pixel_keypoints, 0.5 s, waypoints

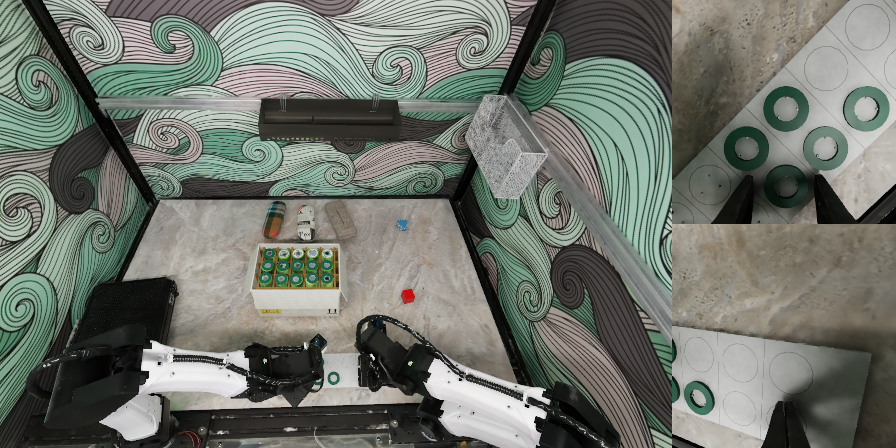R 75 369 802, -32 41 85, 95 12 30, 0. L -86 380 787, 23 40 89, 73 53 -42, 39. Camera 865, 2 -65 -76

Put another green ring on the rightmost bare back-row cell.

R556725505533731503540731501 L447727497475741490463720490
